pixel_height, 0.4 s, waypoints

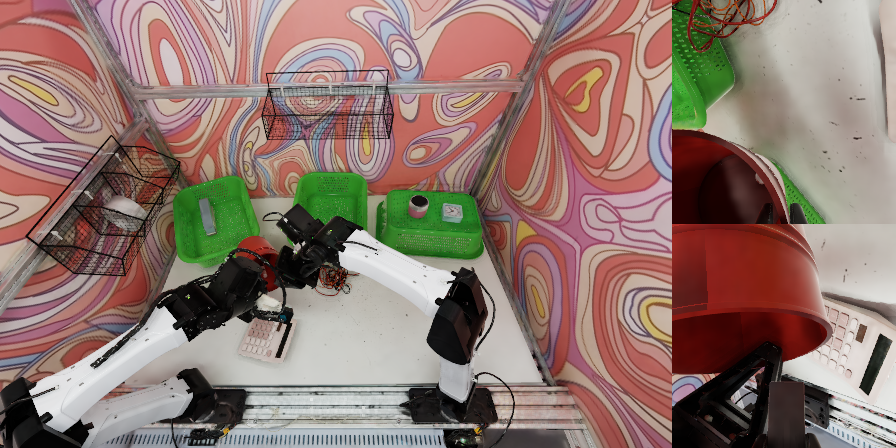R -152 624 350, -61 79 1, 78 60 -15, 18. L -214 680 356, 15 79 60, -41 60 -68, 7. Camera 853, -3 76 65, 100 3 0

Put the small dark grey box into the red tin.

R274277201501502501493 L262291172500500500493
